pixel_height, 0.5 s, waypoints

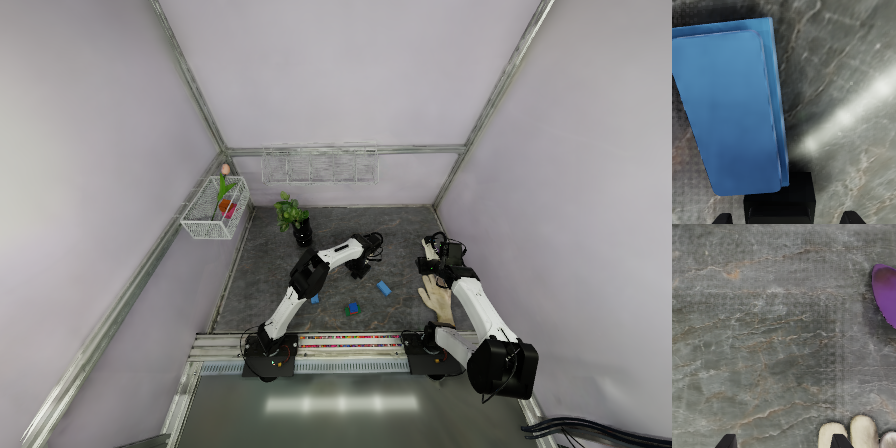R 369 760 408, -6 78 62, 100 0 10, 47. L 93 868 407, -1 100 -1, 72 0 -69, 52. Camera 900, 0 78 63, 100 0 0

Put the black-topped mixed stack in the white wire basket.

R422262140500500500501 L356274020499502500499
